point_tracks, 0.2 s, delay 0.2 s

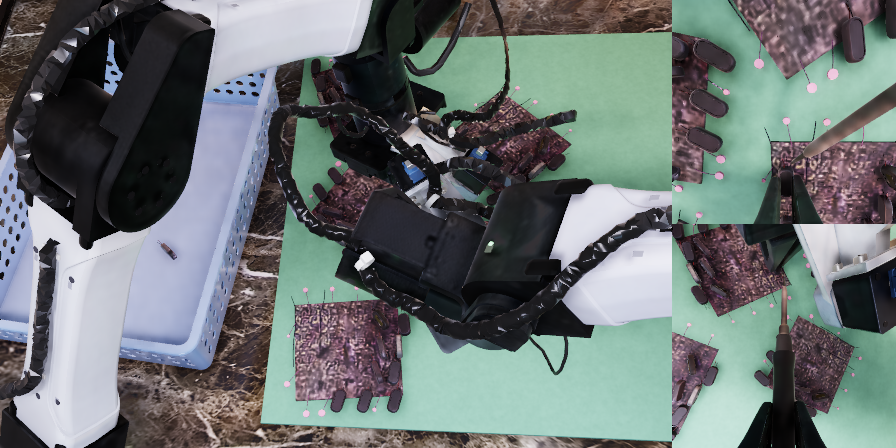R 118 43 707, 10 -4 99, 86 -51 -11, 15. L 69 -47 837, 25 56 79, -61 73 -32, 9. Camera 736, -12 -48 -87
0: (485.5, 291.2, 0.587)
1: (456.8, 284.1, 0.708)
2: (492.3, 263.8, 0.705)
10: (379.6, 97.0, 0.742)
11: (396.1, 188.2, 0.832)
12: (413.1, 167.5, 0.842)

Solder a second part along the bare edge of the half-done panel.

0: (481.2, 292.5, 0.592)
1: (460.7, 281.9, 0.712)
2: (481.0, 270.0, 0.710)
10: (377.4, 101.4, 0.747)
11: (395.3, 190.6, 0.837)
12: (410.2, 172.4, 0.845)
